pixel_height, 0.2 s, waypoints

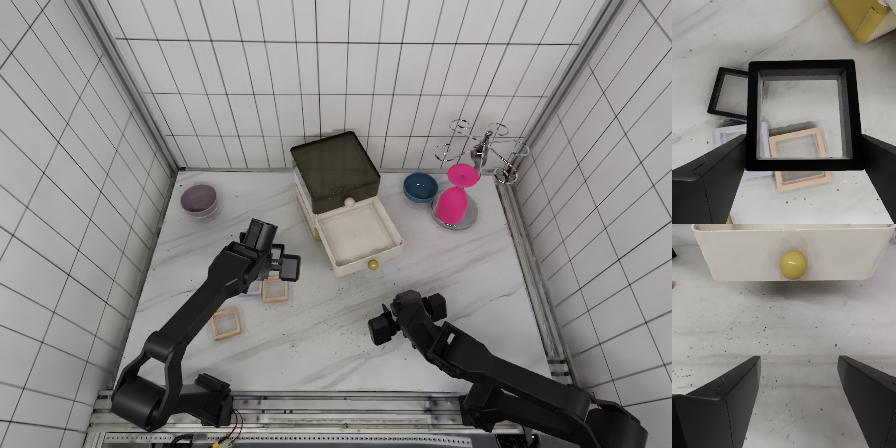R 148 875 328, -30 60 74, 93 1 37, 50. L -172 848 425, 3 86 51, 100 2 -10, 67. Camera 992, 0 84 54, 100 0 0

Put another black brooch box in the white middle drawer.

R395304118500500500501 L291252165501501500494
